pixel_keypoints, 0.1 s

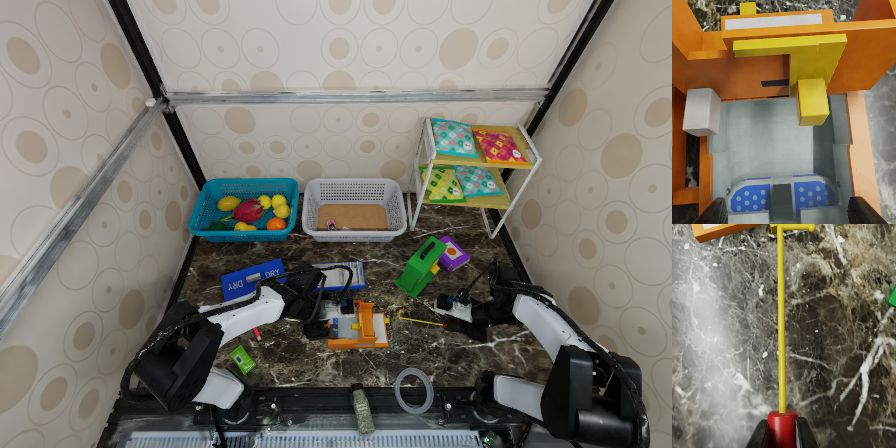R 312 278 821, -51 45 73, 24 -74 63, 16. L -7 278 828, 59 53 62, -3 77 -64, 65. Camera 875, 0 -64 -77

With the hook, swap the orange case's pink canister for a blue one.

R657631476621650496622640483 L470627500496676497497627505
